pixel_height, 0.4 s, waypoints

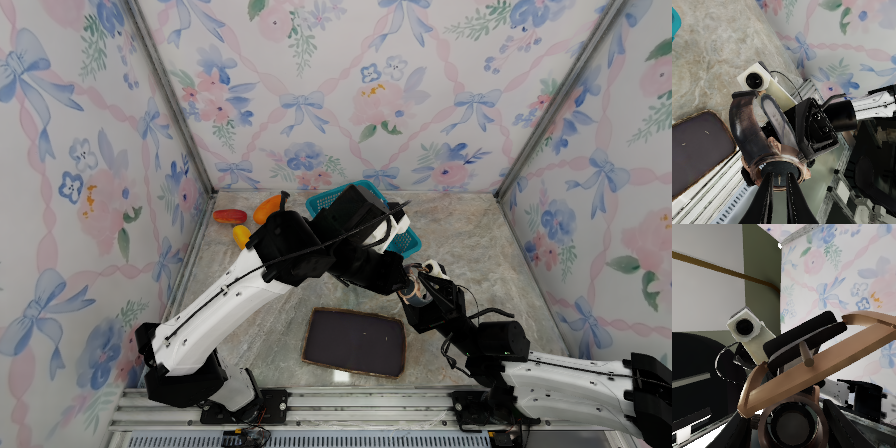R 149 494 266, -72 -59 36, -64 77 -1, 50. L 126 473 261, 75 65 8, 57 -60 -56, 12. Camera 871, 2 77 63, 100 -2 0

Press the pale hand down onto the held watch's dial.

R412284378500501501494 L400281398500501500501
